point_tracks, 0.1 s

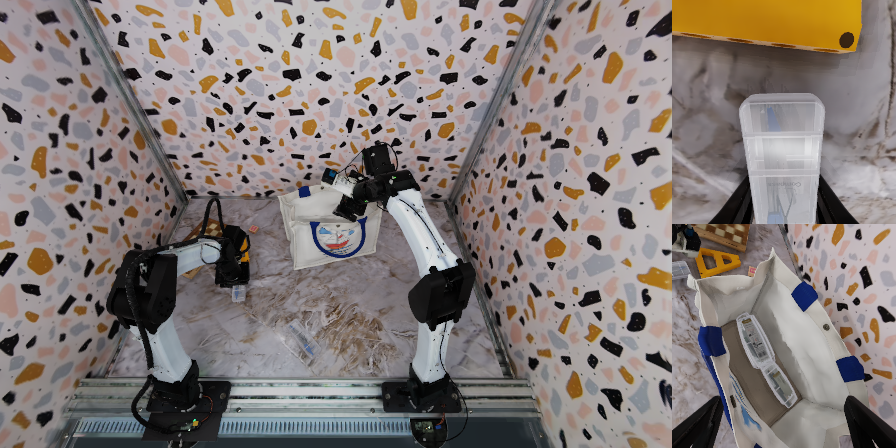R 16 -73 832, -55 8 83, 33 -90 30, 88. L -328 201 968, -4 57 82, 99 -12 13, 40. Camera 884, 2 -65 -76
0: (368.3, 192.0, 0.732)
1: (335.6, 215.5, 0.816)
2: (347.5, 183.1, 0.848)
10: (229.6, 267.7, 0.870)
11: (248.2, 282.1, 0.972)
12: (229.9, 284.7, 0.964)

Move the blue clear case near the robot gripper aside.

0: (383.3, 207.8, 0.677)
1: (345.7, 222.8, 0.771)
2: (371.6, 197.0, 0.803)
10: (228.5, 264.7, 0.837)
11: (245.7, 282.1, 0.935)
12: (228.7, 285.5, 0.925)
